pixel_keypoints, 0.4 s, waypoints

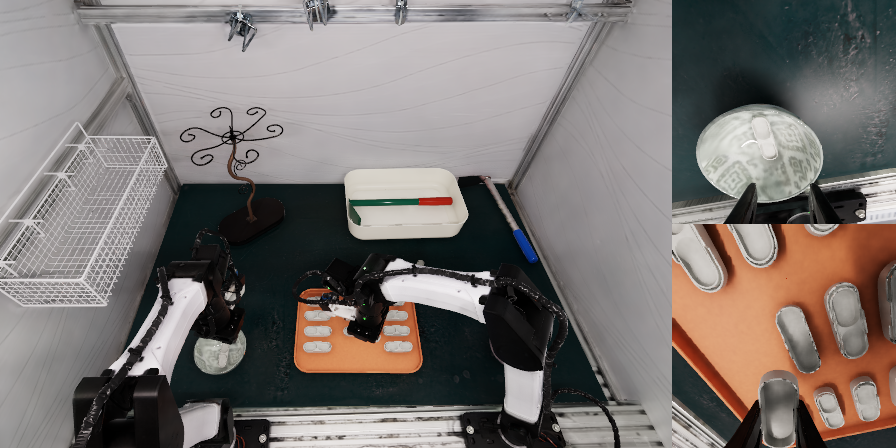R 73 255 833, 2 66 76, 39 -70 60, 23. L -243 247 784, 0 65 76, 98 16 -14, 37. Camera 865, 1 -65 -76

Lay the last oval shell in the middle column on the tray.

R527637501524684503524661500 L367639505396677508367673500
